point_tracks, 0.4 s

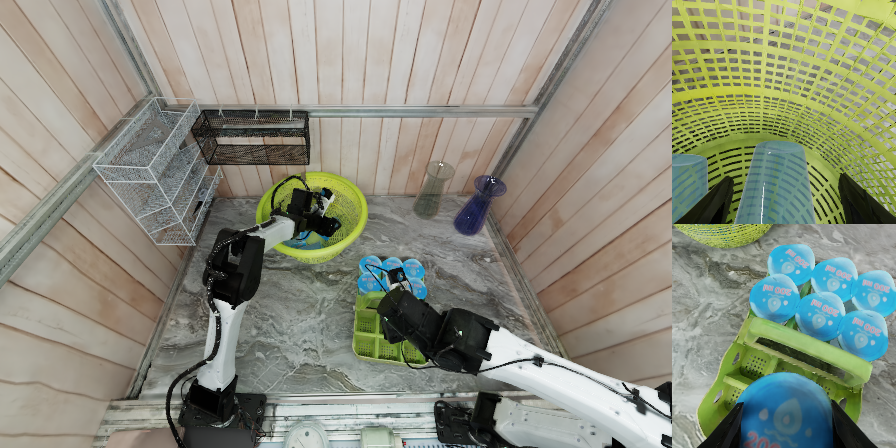R 142 213 648, -13 6 99, 97 -21 14, 57. L -21 -8 962, 57 1 82, 76 37 -53, 75. Camera 799, 0 -64 -77
0: (415.9, 328.2, 0.529)
1: (379.9, 316.1, 0.642)
2: (409.7, 308.0, 0.653)
10: (308.3, 221.4, 0.864)
11: (340.4, 226.9, 0.937)
12: (320.5, 217.2, 0.988)

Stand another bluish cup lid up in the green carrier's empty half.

0: (419.1, 325.1, 0.528)
1: (389.1, 309.4, 0.643)
2: (403.0, 305.7, 0.649)
10: (308.8, 225.6, 0.876)
11: (339.5, 231.7, 0.953)
12: (319.2, 222.6, 1.002)
